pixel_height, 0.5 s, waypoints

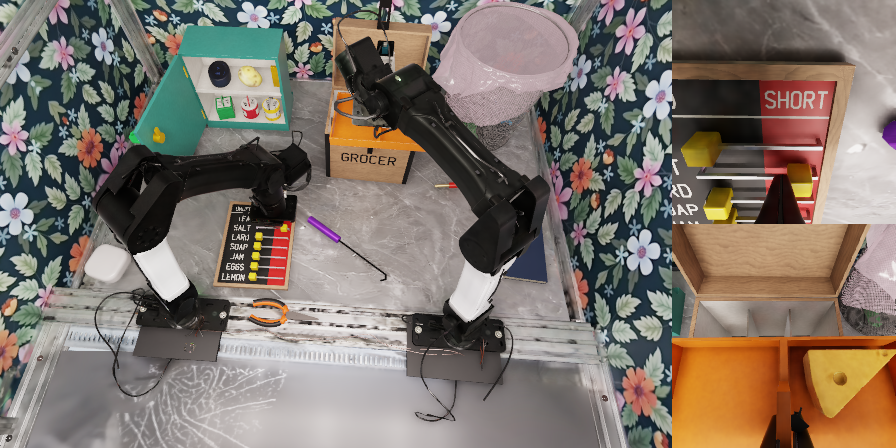R 94 599 571, 14 74 66, 99 -6 -14, 7. L -140 843 432, 0 100 -1, 100 0 -6, 0. Camera 878, 0 89 46, 100 0 0

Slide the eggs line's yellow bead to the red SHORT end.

R375088276497498505493 L263234065500500501500
